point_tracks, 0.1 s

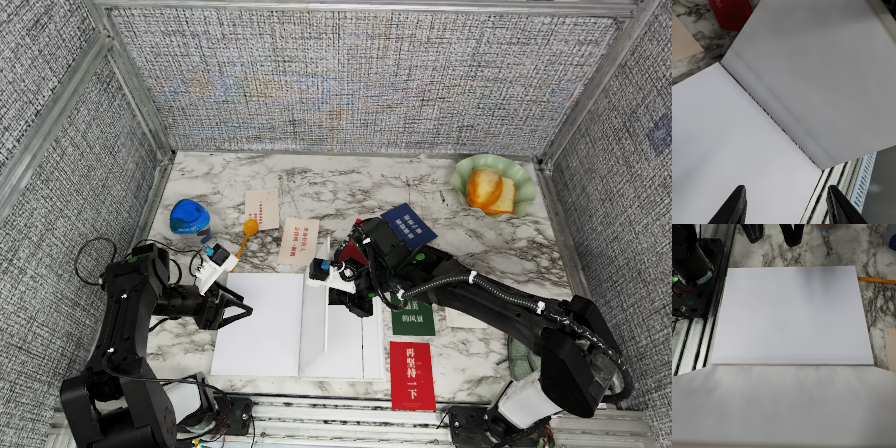R -16 153 817, -73 41 55, 0 -80 60, 0. L -191 164 817, 80 19 57, 52 26 -81, 49. Camera 933, 0 -56 -83
0: (374.5, 280.1, 0.751)
1: (327.9, 304.7, 0.811)
2: (328.1, 295.6, 0.823)
10: (180.4, 300.7, 0.749)
11: (247.1, 313.0, 0.789)
12: (235.7, 298.4, 0.845)

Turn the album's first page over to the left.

0: (369.7, 274.4, 0.746)
1: (321.8, 296.8, 0.806)
2: (322.2, 287.6, 0.818)
10: (183.0, 299.3, 0.751)
11: (250.5, 306.1, 0.792)
12: (237.6, 294.2, 0.849)
